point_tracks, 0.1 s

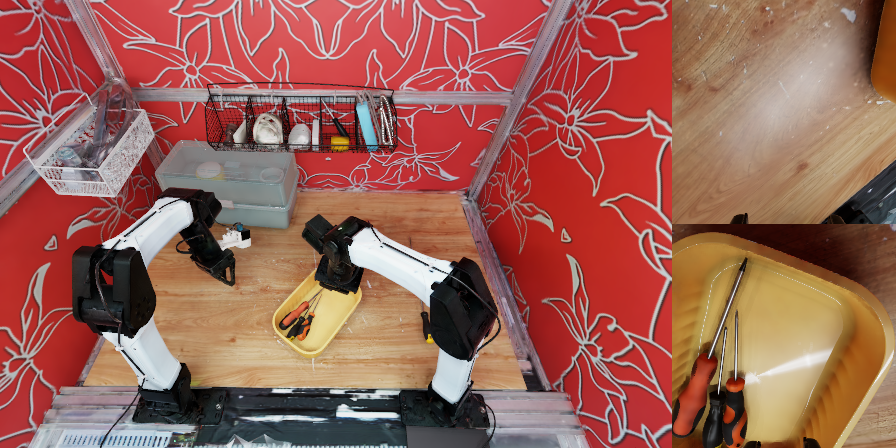R 2 164 809, -8 56 82, 95 29 -11, 18. L -285 143 821, 26 78 57, 76 20 -62, 35. Camera 850, 1 -66 -75
0: (340.9, 266.8, 0.710)
1: (329.6, 285.4, 0.811)
2: (343.7, 290.1, 0.807)
10: (204.0, 244.5, 0.752)
11: (232.7, 282.0, 0.803)
12: (221.2, 275.6, 0.838)

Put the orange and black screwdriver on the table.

0: (329.5, 267.5, 0.707)
1: (320.5, 284.2, 0.811)
2: (334.5, 289.8, 0.806)
10: (204.0, 244.6, 0.752)
11: (232.6, 282.1, 0.803)
12: (221.1, 275.7, 0.837)
